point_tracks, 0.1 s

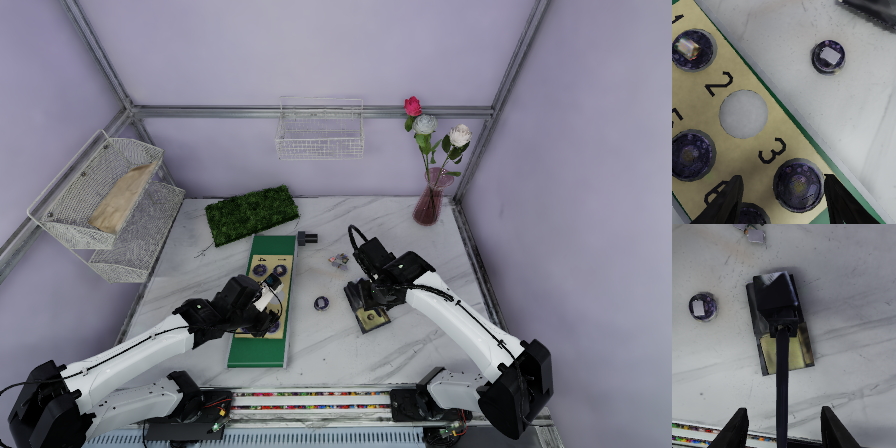R 108 192 782, -4 39 92, 98 -14 11, 51. L -187 244 828, 35 21 91, 76 51 -40, 57. Camera 897, 0 -63 -77
0: (386.6, 288.6, 0.672)
1: (364.3, 299.9, 0.778)
2: (390.5, 295.3, 0.786)
10: (240.7, 315.3, 0.718)
11: (278.0, 321.0, 0.812)
12: (259.3, 303.6, 0.843)

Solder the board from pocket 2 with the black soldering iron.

0: (386.8, 289.5, 0.673)
1: (363.8, 300.6, 0.779)
2: (390.3, 295.6, 0.787)
10: (240.7, 315.3, 0.718)
11: (278.1, 321.1, 0.812)
12: (259.2, 303.5, 0.843)
